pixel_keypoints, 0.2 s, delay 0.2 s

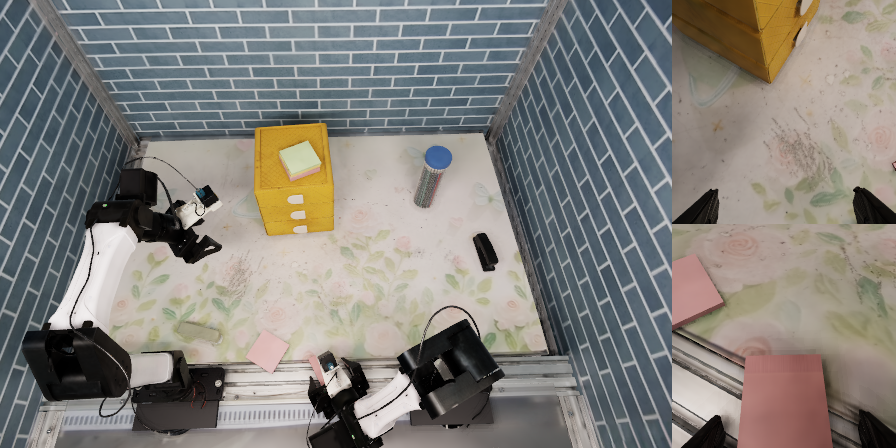R -16 345 921, -37 -29 88, 88 -41 24, 81. L -291 24 891, 46 14 88, 59 69 -42, 84. Camera 986, 0 -50 -87

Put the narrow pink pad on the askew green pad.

R515775500482730505505711495 L327505500381538501363494498
